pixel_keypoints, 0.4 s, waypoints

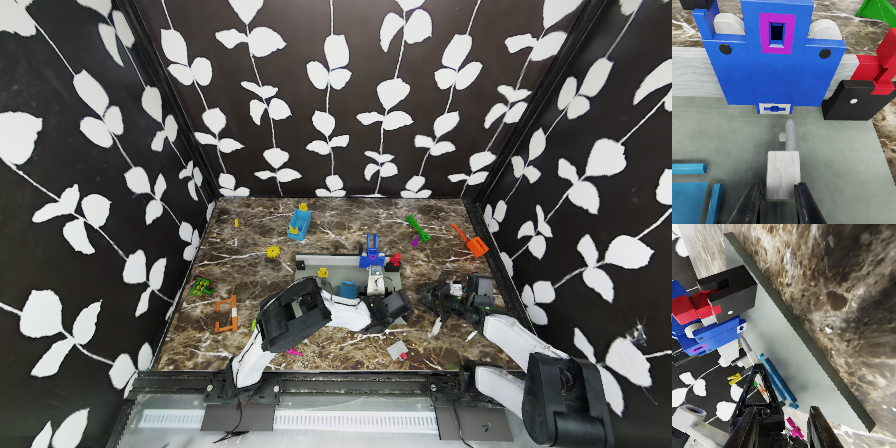R 265 227 858, -66 -4 75, 21 95 24, 30. L 127 209 906, 8 -29 95, 100 -2 -9, 21. Camera 883, 1 -63 -77

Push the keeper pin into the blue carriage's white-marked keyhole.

R621623500582599501584616499 L539625516537592516532592512
